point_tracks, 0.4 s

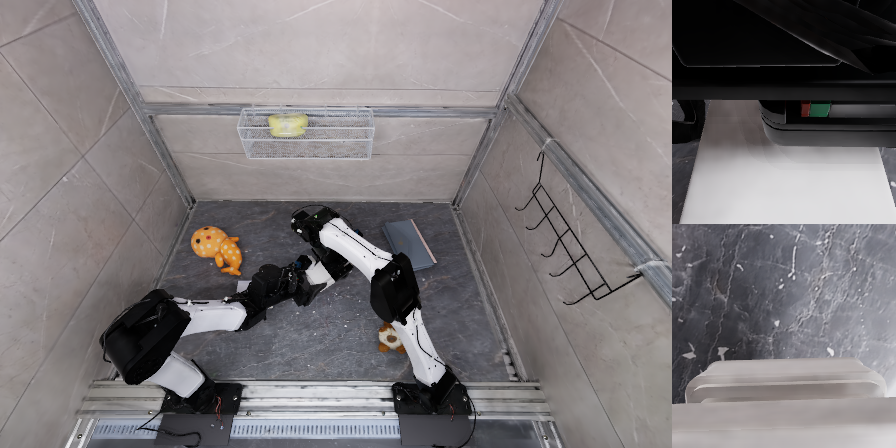R 1 132 907, 24 50 83, 56 63 -54, 90. L -61 165 872, 75 -19 64, 60 62 -52, 65. Camera 894, 1 -65 -76
0: (326.1, 249.5, 0.807)
1: (326.9, 253.5, 0.937)
2: (346.3, 278.1, 0.877)
10: (282.0, 291.1, 0.796)
11: (324.0, 288.0, 0.850)
12: (308.4, 268.2, 0.894)

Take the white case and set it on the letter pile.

0: (332.5, 243.5, 0.800)
1: (332.2, 248.0, 0.930)
2: (353.5, 271.7, 0.872)
10: (281.7, 291.6, 0.796)
11: (319.7, 284.1, 0.862)
12: (311.6, 273.7, 0.885)
